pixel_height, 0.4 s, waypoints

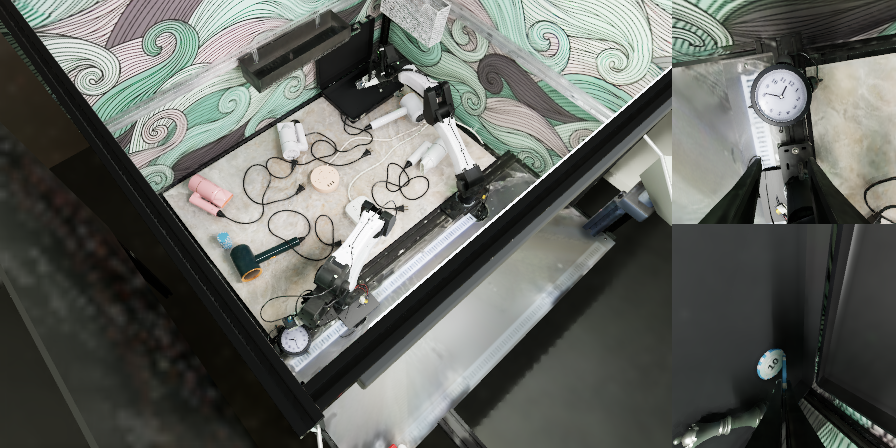R 163 1358 1399, -40 72 56, -42 -69 59, 3. L -55 1275 330, -26 95 -16, -53 0 85, 45. Camera 1401, 1 89 45, 100 -1 0

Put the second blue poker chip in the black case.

R370077043500500500497 L313322107499499499499
